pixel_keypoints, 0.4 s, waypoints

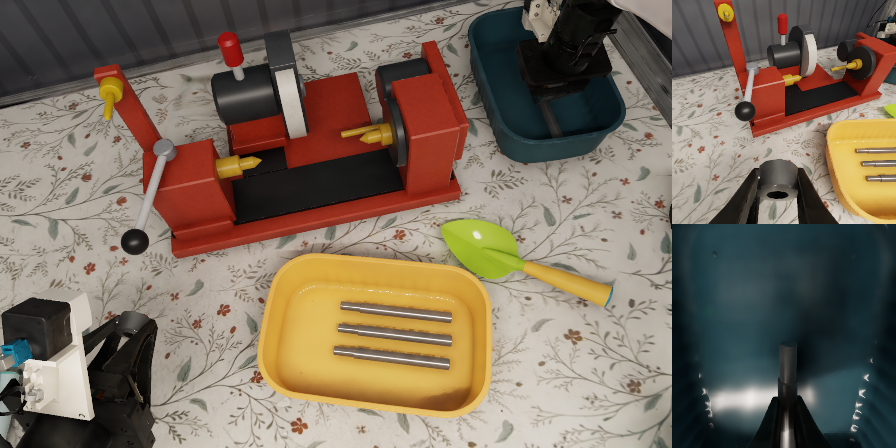R 290 -182 745, 5 32 95, 99 -16 0, 12. L -180 96 465, 18 -64 75, 98 10 -14, 28. Camera 625, -8 -47 -88

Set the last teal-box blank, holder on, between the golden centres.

R768154362719256386734252386 L218859500315668502278660498
